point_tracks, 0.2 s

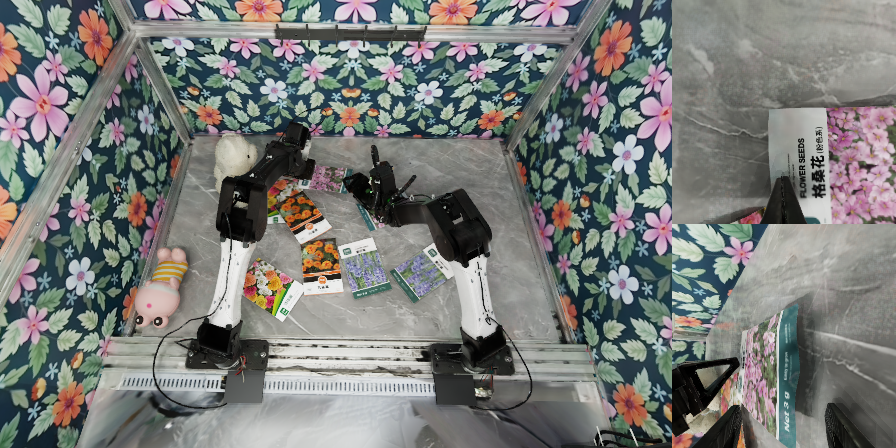R 48 -122 1119, -54 -35 77, 57 52 64, 58. L -109 -169 1166, 12 7 99, 97 22 -13, 0. Camera 948, 0 -50 -87
0: (374.4, 196.9, 1.027)
1: (344.2, 178.5, 1.094)
2: (357.5, 192.9, 1.144)
10: (294.8, 164.3, 1.047)
11: (306.1, 173.6, 1.164)
12: (300.4, 172.4, 1.167)

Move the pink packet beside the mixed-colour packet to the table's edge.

0: (366.8, 191.1, 1.037)
1: (337.8, 173.6, 1.107)
2: (351.4, 188.1, 1.155)
10: (294.7, 167.6, 1.056)
11: (305.6, 177.6, 1.173)
12: (299.9, 176.4, 1.176)
